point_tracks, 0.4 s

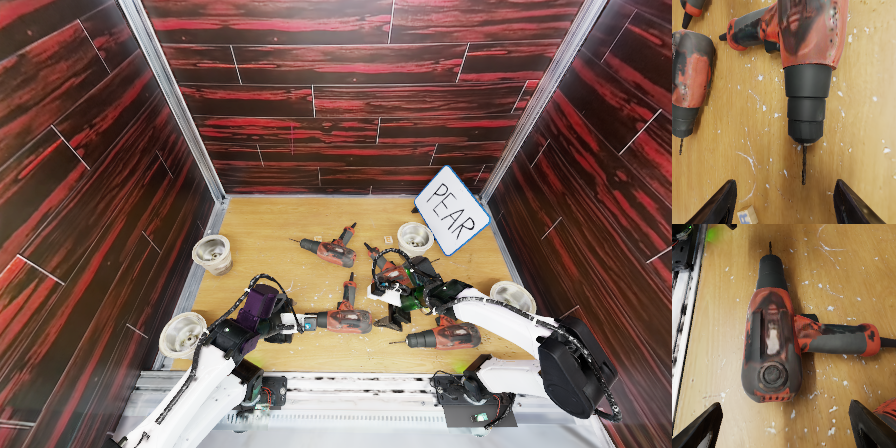R 121 245 820, -73 39 57, 9 -76 64, 88. L -124 263 805, 40 12 91, 1 99 -13, 65. Camera 897, -1 -63 -78
0: (414.1, 298.6, 0.752)
1: (377.6, 326.8, 0.785)
2: (377.6, 291.5, 0.855)
10: (266.5, 324.6, 0.696)
11: (292.5, 331.4, 0.800)
12: (292.8, 300.7, 0.811)

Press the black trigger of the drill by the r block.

0: (404.3, 292.6, 0.739)
1: (368.7, 319.9, 0.785)
2: (380.2, 290.8, 0.861)
10: (259.6, 316.3, 0.672)
11: (286.7, 326.6, 0.775)
12: (286.4, 292.5, 0.790)
